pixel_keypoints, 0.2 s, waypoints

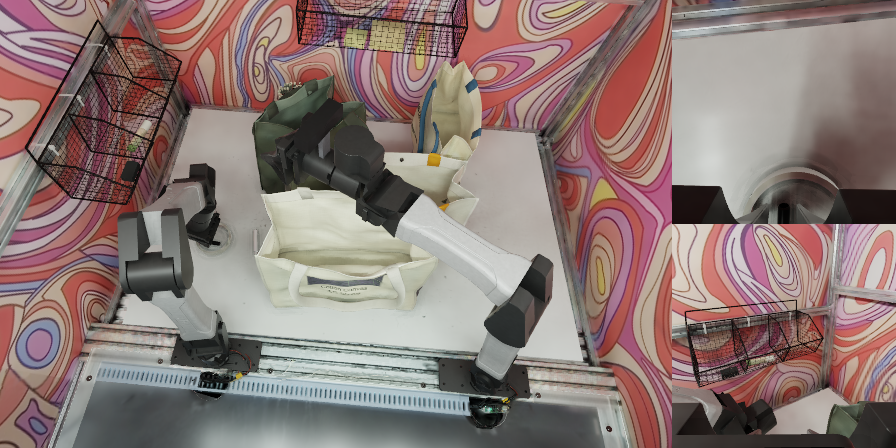R -114 -133 729, -83 -48 28, 55 -73 41, 39. L -333 44 1047, -42 39 82, 18 -85 50, 24. Camera 961, 1 -48 -88

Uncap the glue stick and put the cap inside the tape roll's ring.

R492436499428407500448376500 L380484460376500467369527462
